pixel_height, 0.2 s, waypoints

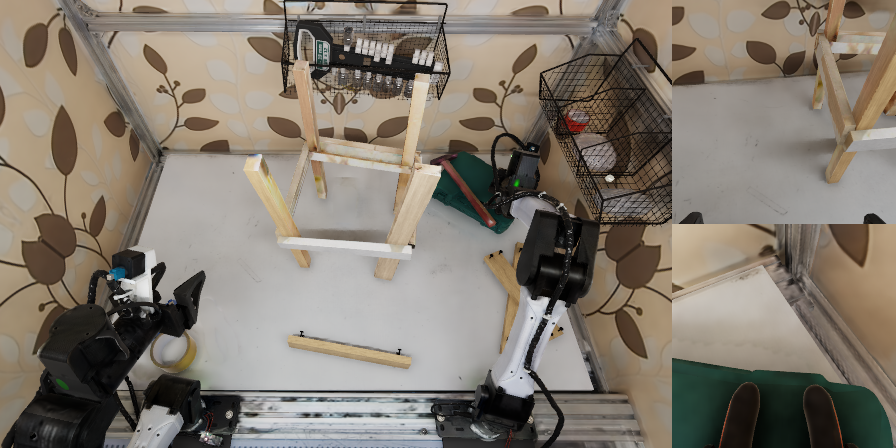R 481 799 668, 38 60 70, 88 0 -48, 53. L -257 559 271, 26 29 92, 97 -7 -25, 67. Camera 873, 0 83 55, 100 0 0

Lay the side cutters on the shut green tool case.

R512182074500500500530 L179275314500500500501
